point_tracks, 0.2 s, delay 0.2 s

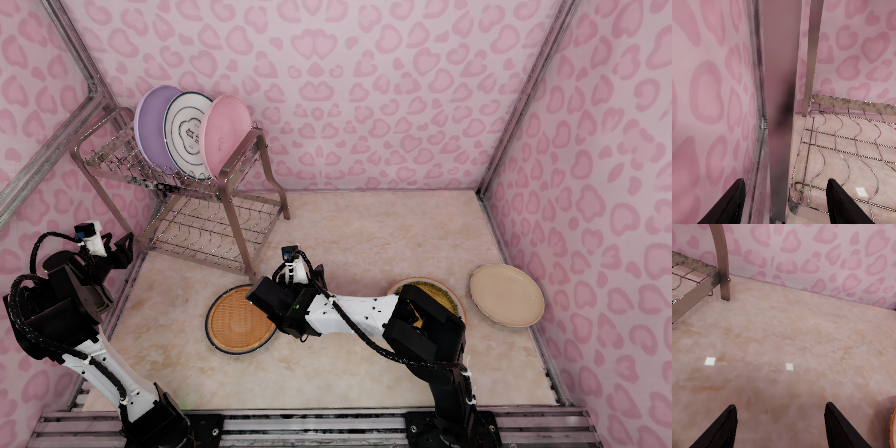R -69 118 859, 15 -44 89, 96 -13 -23, 59. L -598 36 934, 2 -68 73, 100 -1 -4, 59. Camera 873, -1 -64 -77
0: (297.0, 300.5, 0.752)
1: (294.3, 271.9, 0.868)
2: (323.9, 268.7, 0.850)
10: (95.7, 271.0, 0.846)
11: (133.2, 236.9, 0.932)
12: (105.2, 237.2, 0.935)

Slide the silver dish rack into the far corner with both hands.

0: (272.8, 308.1, 0.746)
1: (270.4, 272.0, 0.851)
2: (301.0, 270.8, 0.837)
10: (92.4, 268.8, 0.842)
11: (130.2, 234.0, 0.926)
12: (101.3, 233.6, 0.928)
